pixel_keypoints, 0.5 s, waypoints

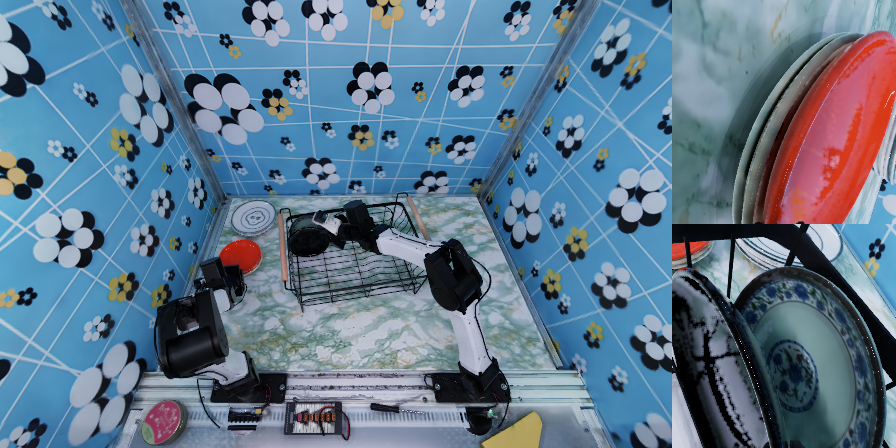R -43 25 957, -73 -1 69, 34 -87 35, 6. L -339 169 955, -7 -16 99, -9 -98 -16, 14. Camera 882, -1 -64 -77

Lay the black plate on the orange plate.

R529504465497501456499495454 L388587466400571475402581469
